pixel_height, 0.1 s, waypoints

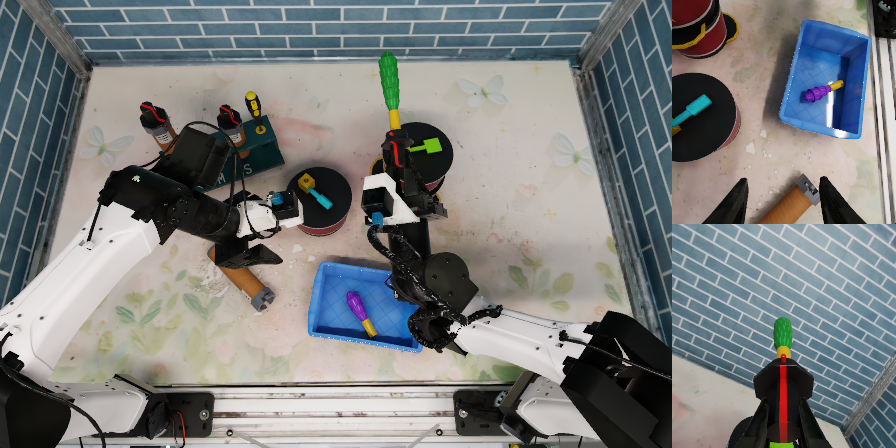R 85 570 326, -9 -23 97, 87 -49 -4, 20. L -104 678 239, 61 79 -2, 9 -9 -99, 53. Camera 845, -1 93 37, 100 1 0

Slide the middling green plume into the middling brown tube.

R400160275500500501488 L257248147524518510499
